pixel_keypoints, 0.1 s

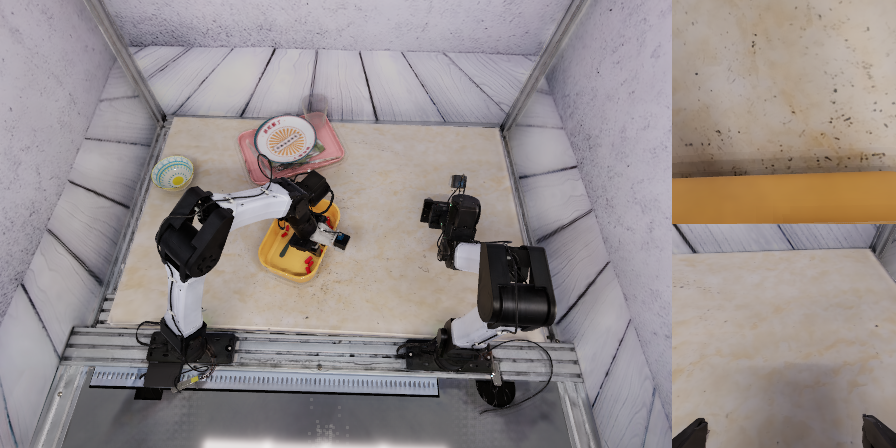R 300 -57 1022, 11 -51 85, 99 10 -7, 86. L -43 66 1012, 33 57 75, -43 80 -42, 27. Camera 951, 1 -48 -87

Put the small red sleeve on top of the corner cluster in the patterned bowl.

R616503500590466500629472500 L468501516479552514488527518
